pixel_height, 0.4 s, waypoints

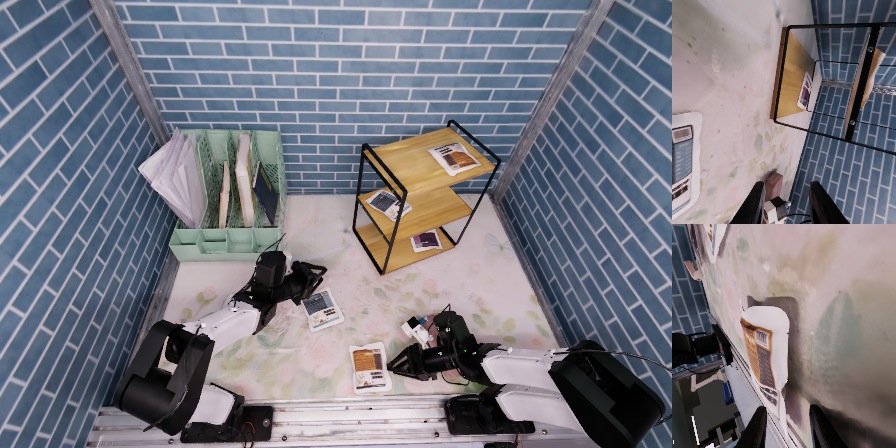R 169 875 258, -84 55 -3, 55 84 0, 30. L -24 766 464, 69 44 58, 32 -90 30, 29. Camera 898, 2 77 64, 100 -2 0

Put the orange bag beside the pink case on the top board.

R379368018501504497500 L321275132500500500501
